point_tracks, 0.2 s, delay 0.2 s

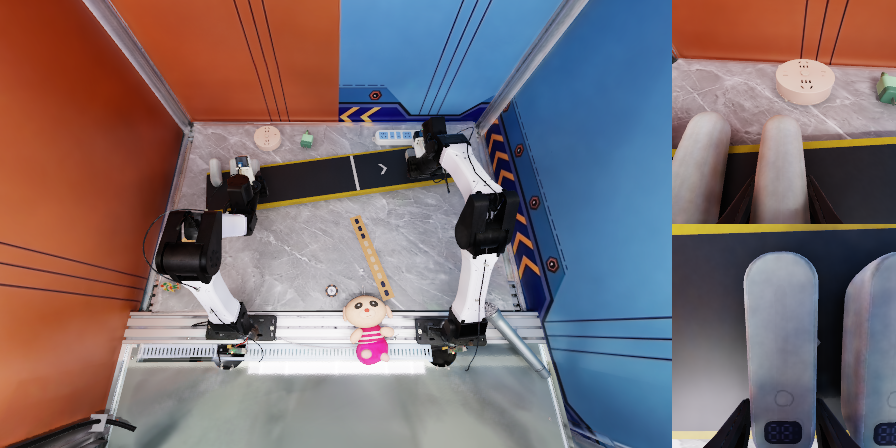R 278 -179 931, -5 9 99, 99 -13 6, 45. L -281 -169 914, -8 -71 70, 100 -8 4, 34. Camera 853, 0 -36 -93
0: (429.5, 161.4, 0.812)
1: (406.7, 173.7, 0.929)
2: (424.8, 171.5, 0.933)
10: (248.7, 196.9, 0.829)
11: (261.7, 174.1, 0.915)
12: (245.8, 175.3, 0.913)

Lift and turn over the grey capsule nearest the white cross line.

0: (434.8, 158.1, 0.718)
1: (408.5, 171.1, 0.835)
2: (428.9, 168.6, 0.839)
10: (246.6, 192.6, 0.737)
11: (265.8, 169.6, 0.822)
12: (255.9, 171.8, 0.832)
